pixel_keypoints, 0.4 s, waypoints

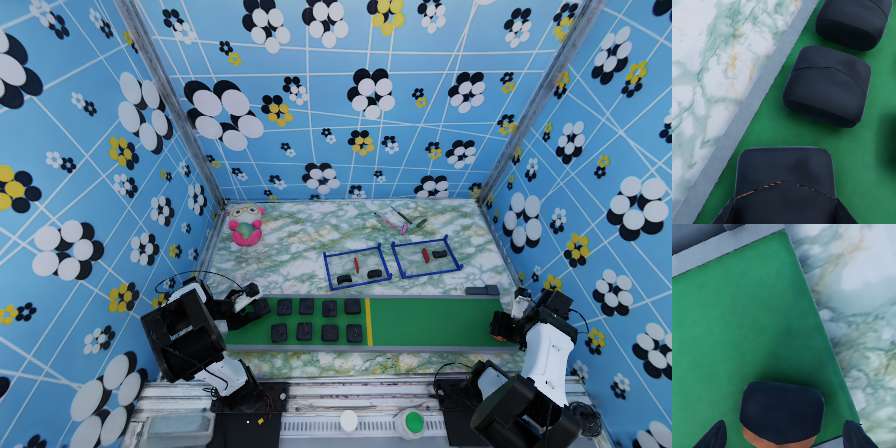R 492 310 796, 14 36 92, 92 30 -26, 66. L -252 270 866, 65 21 73, 42 69 -59, 52. Camera 893, -1 -63 -77

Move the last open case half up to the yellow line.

R685654509650644511684668501 L385628500424644496418610503
